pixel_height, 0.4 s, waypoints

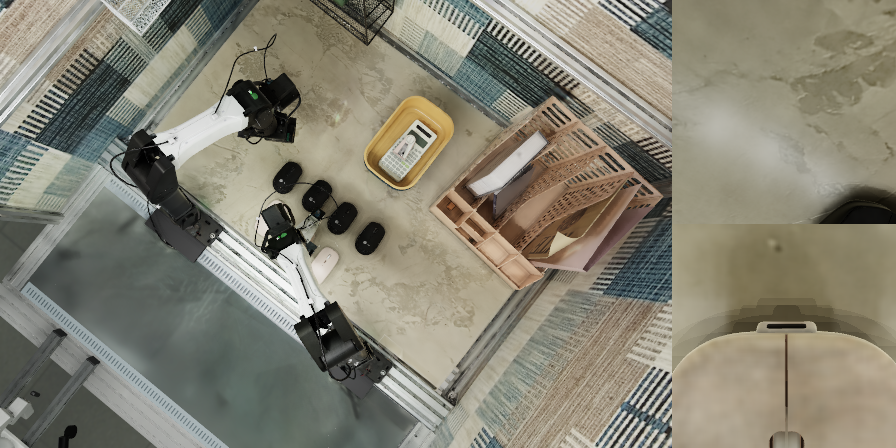R -130 1163 6, -2 100 -2, 80 0 -59, 55. L -192 1083 301, -1 100 0, 99 1 -11, 92. Camera 1187, -2 100 6, 100 2 0

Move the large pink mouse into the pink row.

R299249031497502495518 L271134105500500500501
